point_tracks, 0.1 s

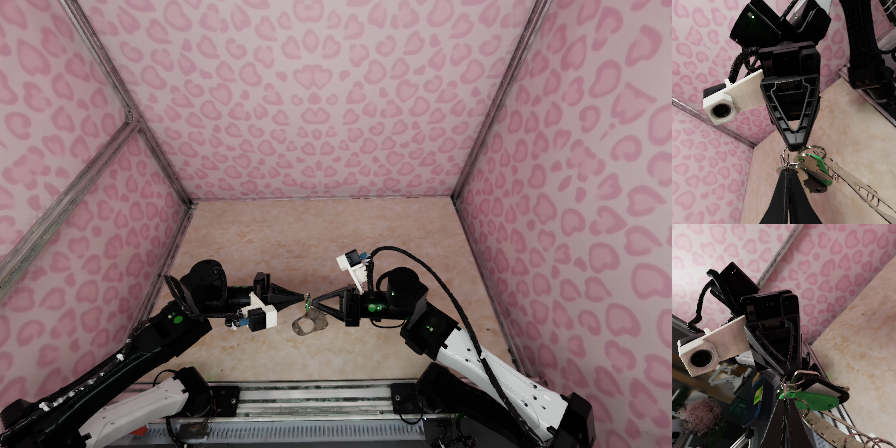R -37 168 603, -99 -1 10, 10 3 99, 1. L -82 160 610, 99 0 14, -2 99 11, 2. Camera 885, -1 -64 -77
0: (375.1, 304.6, 0.591)
1: (317.7, 303.9, 0.592)
2: (319.3, 301.4, 0.614)
10: (240.5, 299.8, 0.593)
11: (298.0, 302.5, 0.611)
12: (298.0, 292.7, 0.609)

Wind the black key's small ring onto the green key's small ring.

0: (376.4, 305.3, 0.588)
1: (318.7, 306.3, 0.585)
2: (319.8, 304.1, 0.605)
10: (239.1, 301.9, 0.590)
11: (296.9, 304.6, 0.599)
12: (296.7, 295.5, 0.597)
